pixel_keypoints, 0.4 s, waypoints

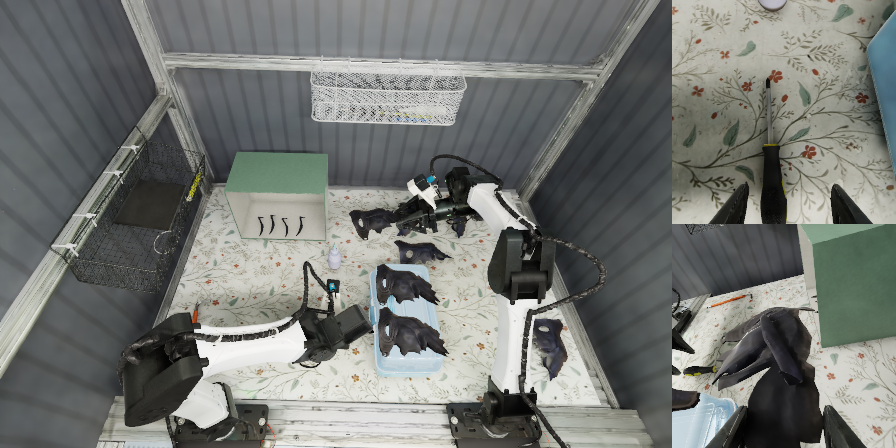R 175 -15 893, -95 21 23, 5 -62 78, 46. L -12 249 822, 7 7 100, 99 9 -8, 50. Camera 877, 1 -62 -78

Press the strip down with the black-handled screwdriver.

R608478501565502504562482497 L486700496503670499475668495
